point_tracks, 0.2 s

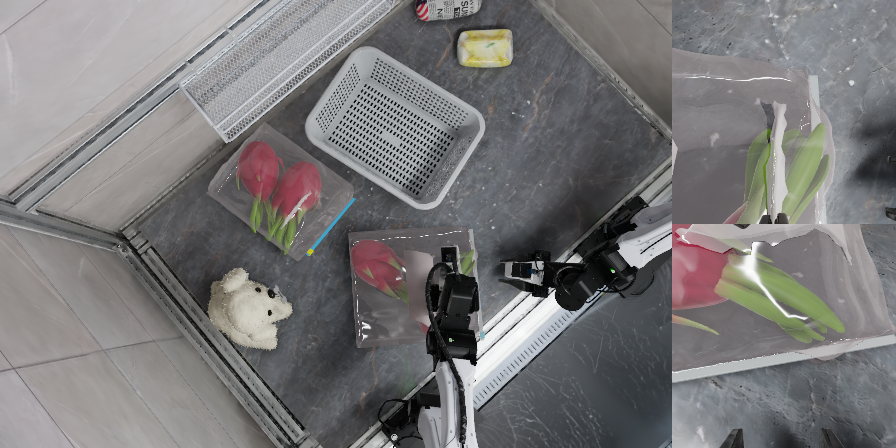R 385 107 1299, -77 -2 63, 11 -99 10, 39. L 262 114 1255, 24 -45 86, 95 -6 -29, 2. Camera 1351, 0 -14 -99
0: (559.8, 275.4, 1.223)
1: (504.7, 284.3, 1.296)
2: (506.8, 258.4, 1.302)
10: (452.1, 307.6, 1.152)
11: (460.7, 275.9, 1.252)
12: (450.5, 276.2, 1.258)

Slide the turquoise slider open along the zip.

0: (560.7, 288.7, 1.216)
1: (505.2, 297.7, 1.287)
2: (506.9, 271.8, 1.294)
10: (452.1, 307.6, 1.152)
11: (460.2, 275.9, 1.252)
12: (451.0, 276.2, 1.258)
